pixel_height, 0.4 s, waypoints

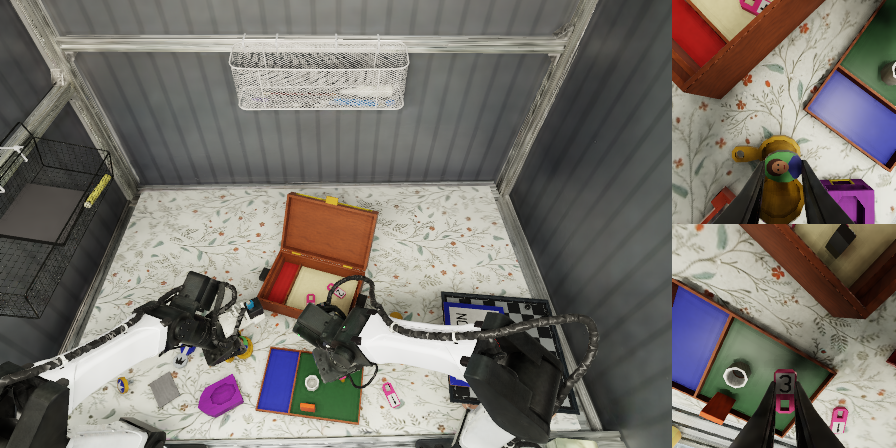R 0 833 298, -11 97 20, 92 2 39, 21. L -221 836 345, 37 91 20, 49 -1 -87, 39. Camera 882, 0 77 63, 100 0 0

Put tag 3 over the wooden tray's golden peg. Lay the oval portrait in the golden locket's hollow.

R339365039500500497479 L238343046500500500461
